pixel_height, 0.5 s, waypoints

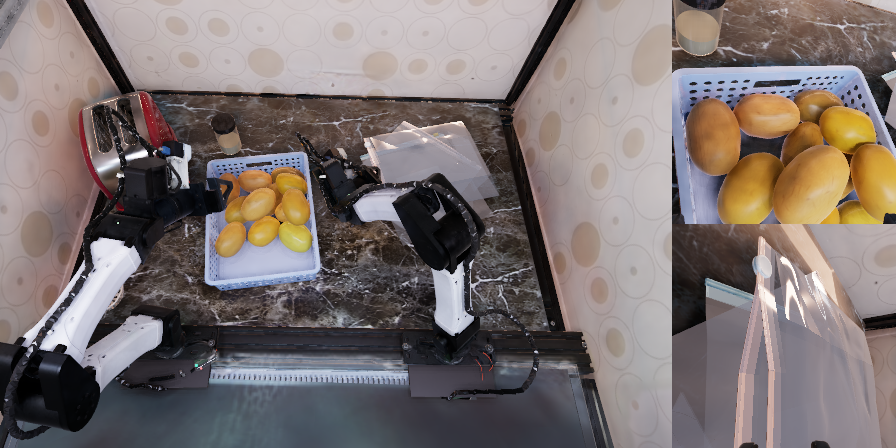R 106 862 595, 45 44 78, 55 -82 15, 23. L -258 745 475, 35 59 72, 92 -36 -15, 90. Camera 940, 1 89 46, 100 -2 0

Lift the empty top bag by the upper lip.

R380170052500501500477 L242169199480509466481
